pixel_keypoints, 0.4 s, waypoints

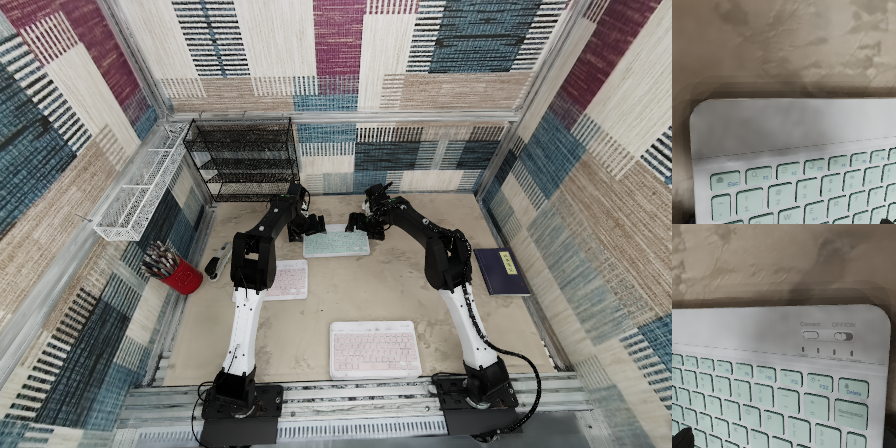R 86 33 1064, -42 36 83, 90 28 33, 93. L -86 41 1064, 36 43 83, 92 -30 -24, 93. Camera 884, 0 -63 -78

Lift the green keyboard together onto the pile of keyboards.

R533487467501500464528512470 L469484469501500464471515474
